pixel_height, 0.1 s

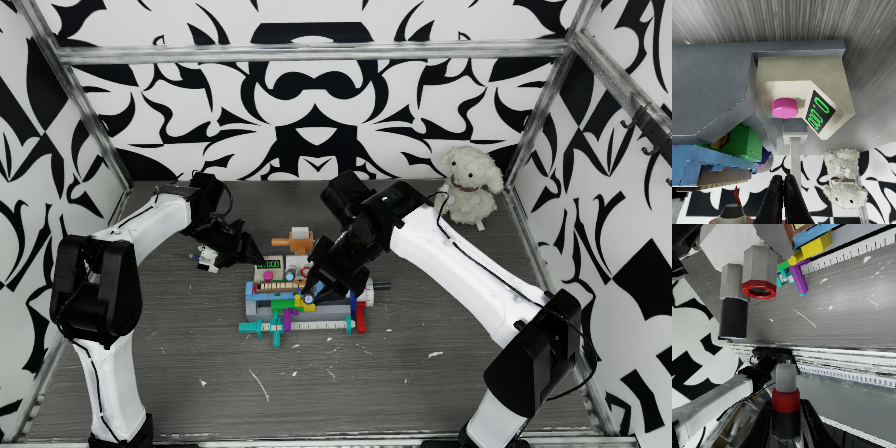R -41 609 353, -56 81 -14, 78 48 -40, 19. L -177 751 520, 63 77 0, 0 0 100, 0. Camera 861, 0 77 64, 100 0 0

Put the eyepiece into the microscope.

R309280258500506505486 L258260111500500500500
